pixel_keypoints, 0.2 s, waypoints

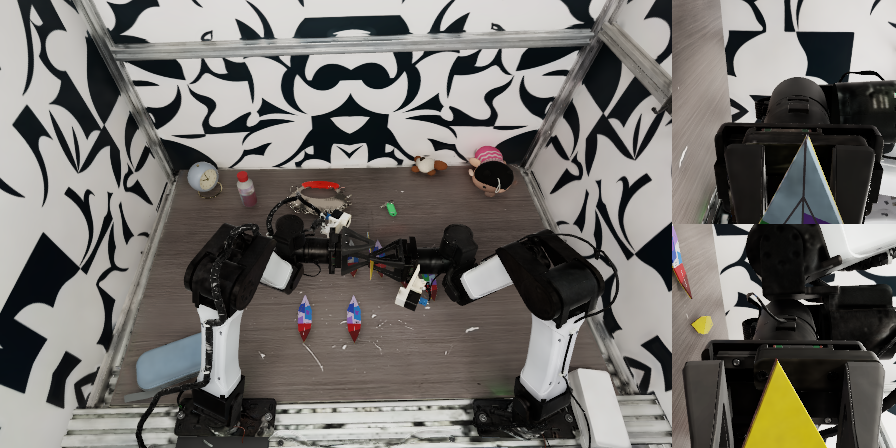R 87 83 851, -100 0 2, -2 -61 -79, 32. L 72 65 866, 100 3 -2, 0 -62 -78, 57. Camera 882, -1 -60 -80

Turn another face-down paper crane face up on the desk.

R591554500537563497539546503 L480538503533526510531551501
